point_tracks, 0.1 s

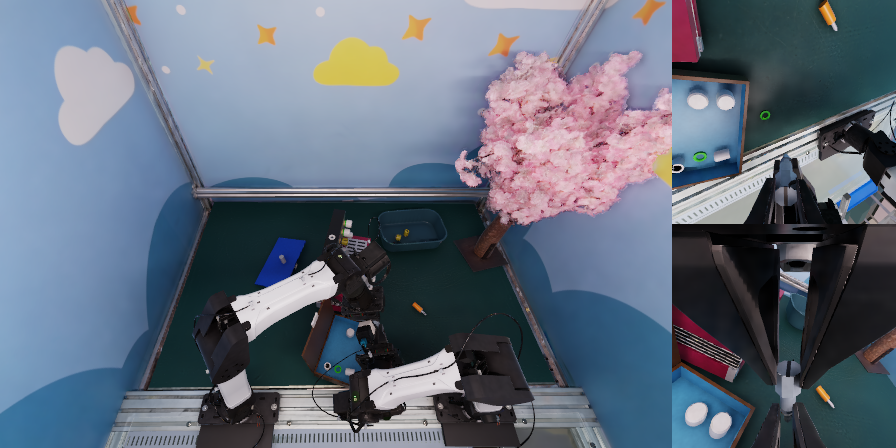R 111 274 762, 9 -60 79, 91 -27 -32, 10. L 98 240 753, 41 67 62, 90 -21 -37, 16. Camera 903, 1 -65 -76
0: (379.8, 376.4, 0.667)
1: (373.2, 330.5, 0.767)
2: (384.3, 328.6, 0.757)
10: (356.8, 292.9, 0.679)
11: (380.7, 316.7, 0.746)
12: (367.5, 318.1, 0.760)

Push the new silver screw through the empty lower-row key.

0: (379.8, 376.4, 0.667)
1: (375.0, 330.2, 0.766)
2: (382.4, 329.0, 0.759)
10: (356.8, 292.9, 0.679)
11: (379.5, 316.9, 0.748)
12: (368.6, 318.0, 0.759)
